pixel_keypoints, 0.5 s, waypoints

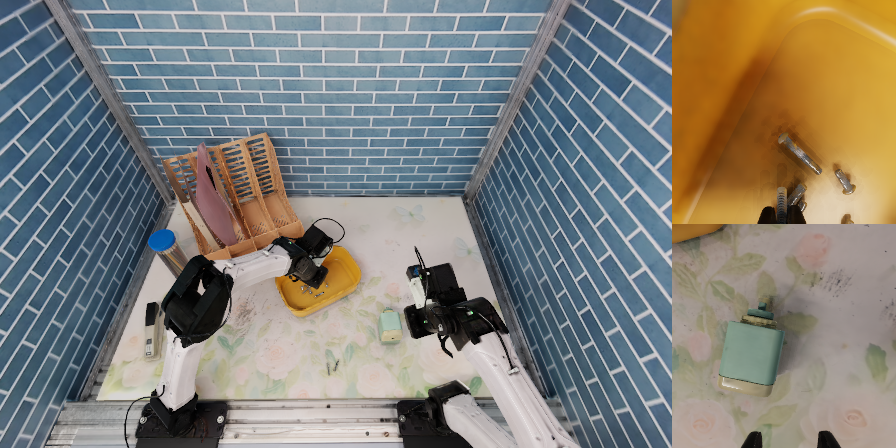R 193 223 764, -12 27 96, 96 -21 18, 30. L -64 163 980, 18 36 92, 84 43 -33, 4. Camera 901, 1 -63 -77

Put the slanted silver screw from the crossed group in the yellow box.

R601639500572642501588635499 L471570442486590446475581451
